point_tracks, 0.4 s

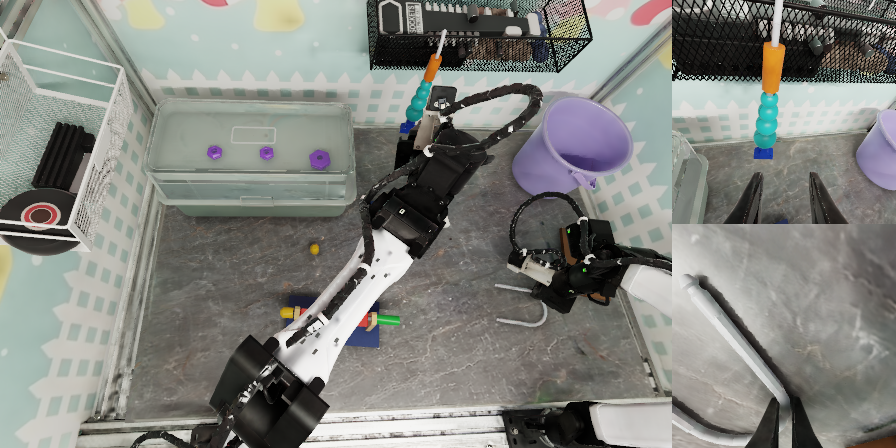R 469 161 769, -6 39 92, 62 -70 34, 7. L 163 -162 564, 22 -75 62, 97 14 -17, 29. Camera 750, 7 -40 -91
0: (574.8, 281.0, 0.659)
1: (535.1, 297.7, 0.764)
2: (539.9, 288.6, 0.774)
10: (428.0, 176.0, 0.490)
11: (446.1, 130.8, 0.560)
12: (416.6, 128.1, 0.569)

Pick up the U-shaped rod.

0: (585.8, 278.4, 0.633)
1: (543.4, 294.6, 0.740)
2: (547.0, 287.8, 0.747)
10: (427.9, 188.6, 0.443)
11: (454.9, 156.0, 0.526)
12: (424.2, 157.2, 0.546)
